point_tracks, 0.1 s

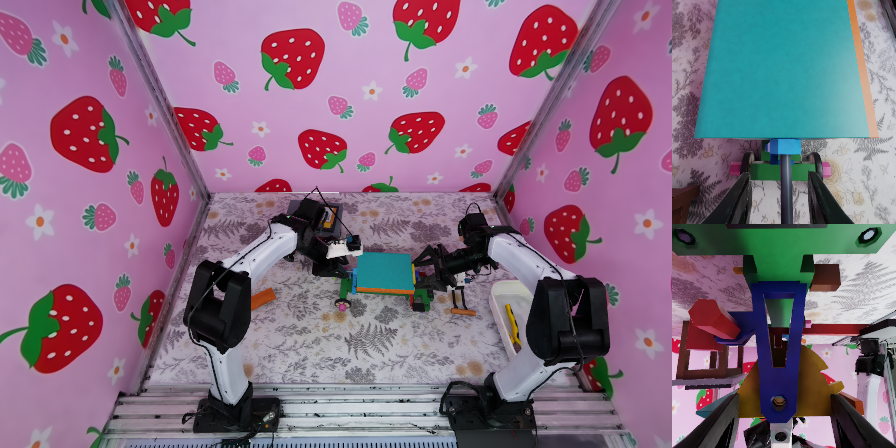R 223 137 844, -78 37 51, -7 75 -65, 67. L 23 125 863, 66 51 55, -7 77 -63, 40. Camera 885, -1 -64 -77
0: (461.4, 260.7, 0.783)
1: (416.4, 260.9, 0.872)
2: (419.7, 288.3, 0.816)
10: (313.8, 248.6, 0.797)
11: (343.5, 278.2, 0.844)
12: (344.7, 259.6, 0.882)

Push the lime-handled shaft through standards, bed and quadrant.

0: (461.4, 260.8, 0.783)
1: (417.1, 267.0, 0.859)
2: (418.9, 281.7, 0.829)
10: (313.3, 247.5, 0.792)
11: (343.8, 277.2, 0.837)
12: (345.2, 258.6, 0.874)
